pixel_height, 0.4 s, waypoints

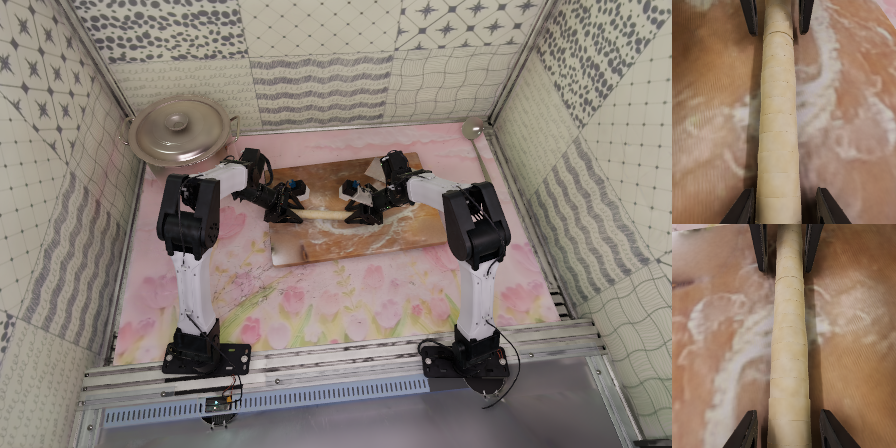R 57 901 566, -76 64 0, 1 1 100, 39. L -85 908 568, 76 65 -6, -6 -2 -100, 38. Camera 944, 2 86 51, 100 -2 0

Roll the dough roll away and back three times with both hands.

R350217033498502499499 L299214035501500500499
